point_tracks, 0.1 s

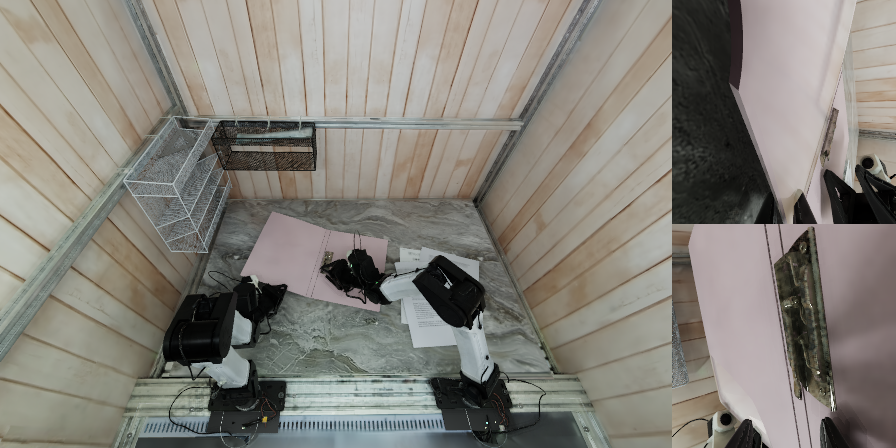R -34 167 958, -76 -5 65, 39 76 52, 39. L -178 218 928, 42 -31 85, 38 -80 -47, 11. Camera 876, 1 -65 -76
0: (353.8, 278.0, 0.880)
1: (322.9, 266.0, 0.943)
2: (329.8, 277.4, 0.974)
10: (260.0, 308.7, 0.826)
11: (284.7, 285.3, 0.920)
12: (282.1, 291.6, 0.935)

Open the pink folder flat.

0: (353.6, 278.7, 0.885)
1: (322.9, 266.2, 0.948)
2: (329.7, 277.8, 0.979)
10: (260.0, 308.6, 0.826)
11: (284.4, 285.9, 0.922)
12: (282.3, 290.9, 0.934)
